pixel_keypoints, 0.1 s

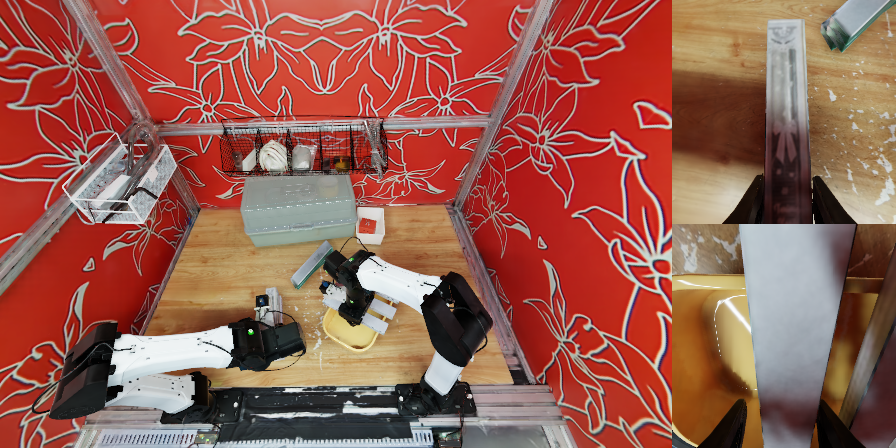R 60 270 808, 5 69 72, 50 -64 58, 48. L -182 305 771, -10 12 99, 98 -13 11, 32. Camera 859, -3 -67 -74

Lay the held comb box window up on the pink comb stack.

R520603498514650498525617503 L430681501444658500429662502
